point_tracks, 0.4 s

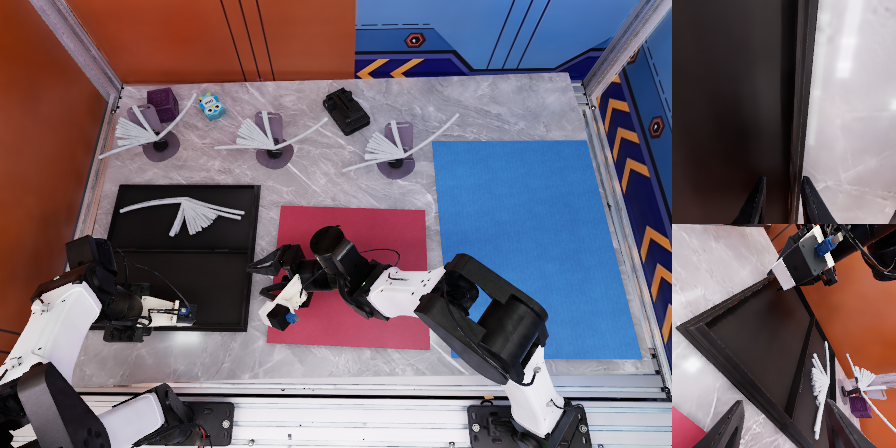R -141 104 823, -94 12 33, -29 -80 -53, 58. L -357 184 840, 2 38 92, -1 92 -38, 26. Camera 863, -2 -40 -92
0: (320.1, 274.5, 0.784)
1: (268.2, 294.5, 0.844)
2: (252.5, 263.9, 0.803)
10: (118.3, 307.7, 0.729)
11: (146.2, 333.1, 0.831)
12: (150.4, 308.6, 0.849)

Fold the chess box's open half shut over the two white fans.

0: (320.1, 274.5, 0.783)
1: (268.2, 294.6, 0.844)
2: (252.5, 263.8, 0.803)
10: (120.2, 309.5, 0.733)
11: (147.6, 335.9, 0.834)
12: (152.2, 311.7, 0.852)
